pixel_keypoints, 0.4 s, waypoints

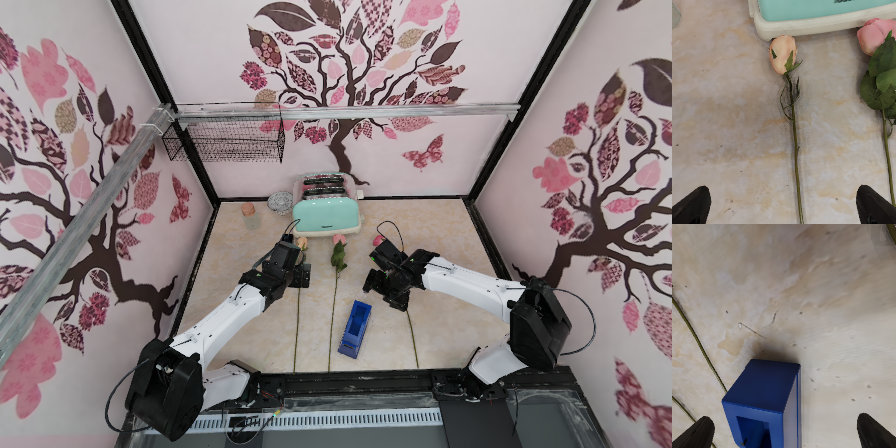R 133 222 831, -25 52 81, 88 48 -4, 88. L -142 143 846, 3 -2 100, 100 9 -3, 88. Camera 884, 0 -64 -77

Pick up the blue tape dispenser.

R540593478517613478547633458 L446589490477573484441559492
